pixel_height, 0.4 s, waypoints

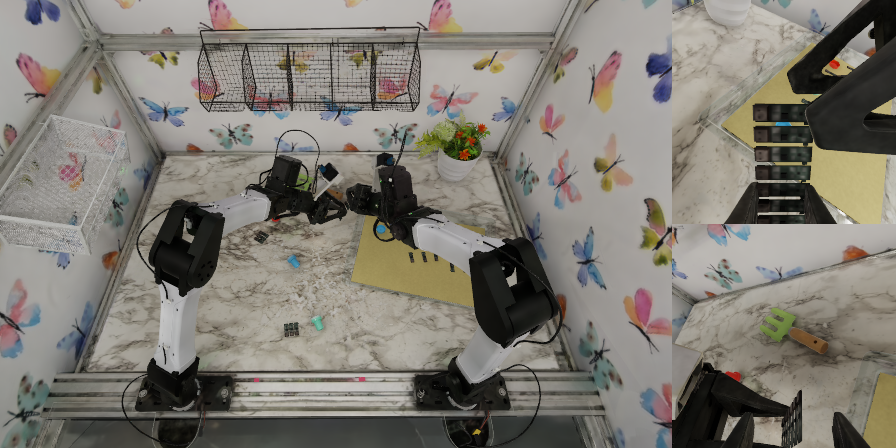R 57 707 579, -46 50 73, 86 47 21, 50. L 9 761 571, 87 46 14, 29 -27 -92, 31. Camera 878, 0 82 57, 100 0 0

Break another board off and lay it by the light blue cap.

R359196165498503499499 L340209118500501501489
